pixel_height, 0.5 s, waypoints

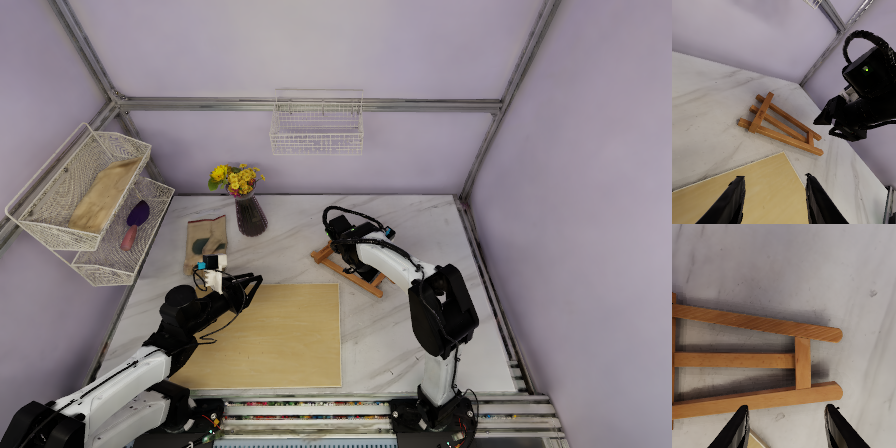R 106 790 478, 32 89 33, 70 2 -72, 52. L -203 716 397, 67 17 72, 67 -54 -51, 38. Camera 902, 1 78 63, 100 -1 0

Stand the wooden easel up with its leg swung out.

R371270112494502497499 L255277204508506496499
